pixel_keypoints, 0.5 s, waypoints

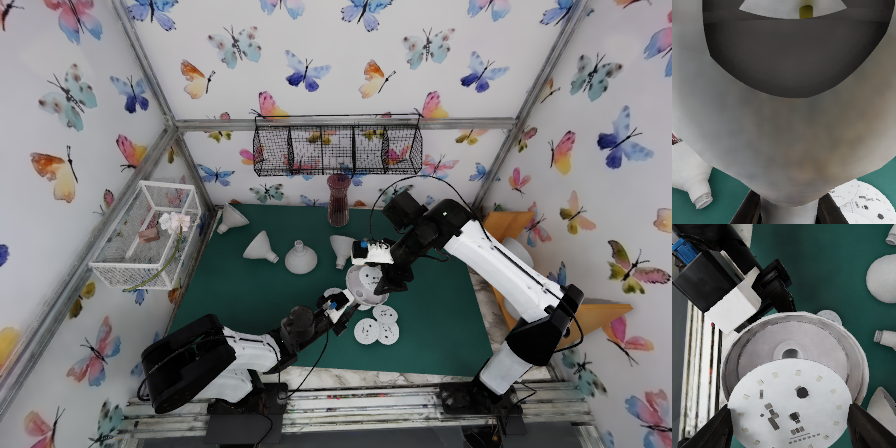R 99 132 697, -50 62 60, -6 -72 69, 77. L 49 207 774, 79 -40 47, 59 72 -37, 33. Camera 885, 1 -66 -75

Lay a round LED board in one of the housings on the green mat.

R571539500543603506538558496 L482649501520617510516608494
